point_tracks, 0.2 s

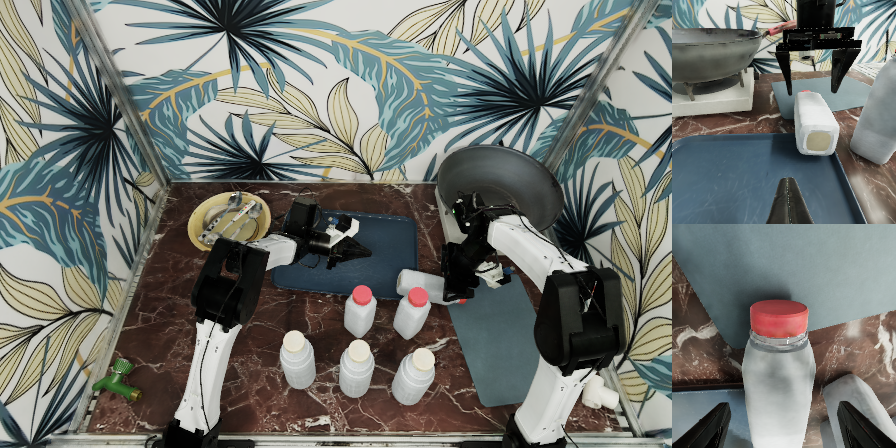R 260 138 913, -20 60 77, -12 77 -63, 77. L 73 71 951, 98 21 4, -14 78 -61, 0. Camera 884, 1 -61 -79
0: (470.4, 254.7, 0.820)
1: (445.2, 265.2, 0.944)
2: (447.9, 300.8, 0.882)
10: (317.9, 243.0, 0.945)
11: (365.4, 256.5, 0.944)
12: (366.2, 249.8, 0.957)

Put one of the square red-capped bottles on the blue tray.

0: (475.2, 254.1, 0.813)
1: (446.4, 262.4, 0.937)
2: (447.0, 298.5, 0.877)
10: (317.7, 243.5, 0.951)
11: (364.6, 258.2, 0.946)
12: (365.7, 251.5, 0.958)
